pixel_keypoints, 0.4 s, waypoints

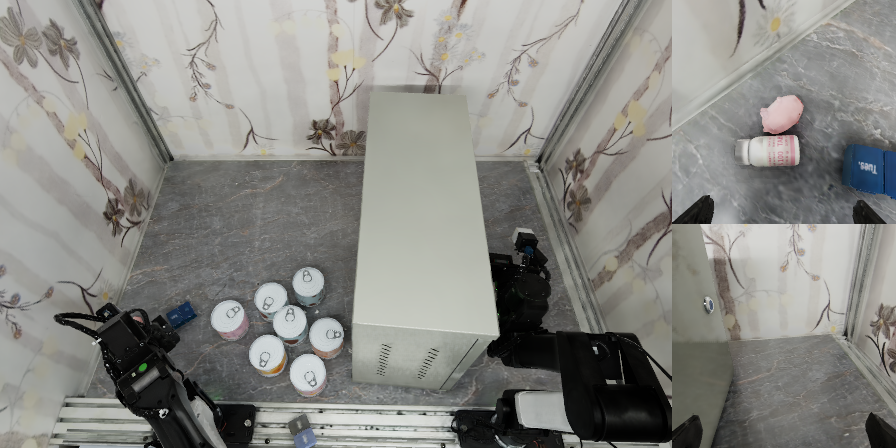R 371 39 885, 14 -77 62, 99 12 -8, 94. L -416 252 861, -46 2 89, 70 -60 38, 78. Camera 926, -2 -56 -83

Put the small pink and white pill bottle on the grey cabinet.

L308697502321651497284698497
